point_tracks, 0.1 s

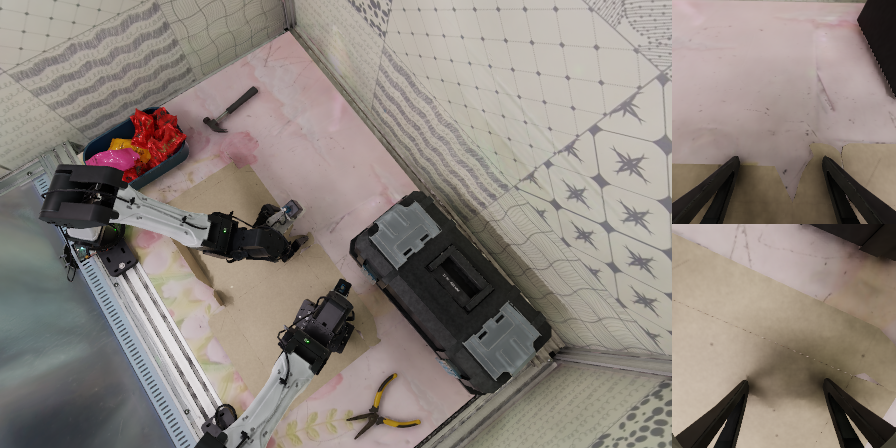R -20 227 894, 14 -1 99, 88 47 -12, 80. L -109 7 954, 57 -24 79, 61 76 -21, 88. Camera 938, 1 -26 -96
0: (318.6, 333.2, 0.775)
1: (309.8, 308.1, 0.900)
2: (346.0, 328.8, 0.888)
10: (259.4, 239.5, 0.859)
11: (306.1, 242.8, 0.943)
12: (281.4, 210.7, 0.965)

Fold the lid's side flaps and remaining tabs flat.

0: (318.5, 333.3, 0.788)
1: (309.0, 309.6, 0.912)
2: (345.0, 329.8, 0.901)
10: (251.4, 238.4, 0.838)
11: (292.5, 246.1, 0.939)
12: (267.1, 213.7, 0.955)
